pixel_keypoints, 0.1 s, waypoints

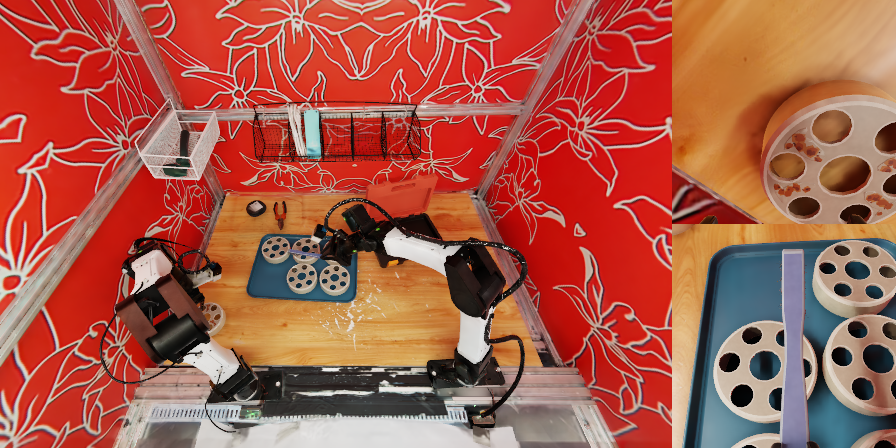R -37 99 863, -75 35 56, 12 -77 63, 12. L -433 238 832, 3 64 77, 70 54 -47, 59. Camera 865, -2 -64 -77

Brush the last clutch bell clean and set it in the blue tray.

R518529499488551504489542495 L340591490365634488352604494
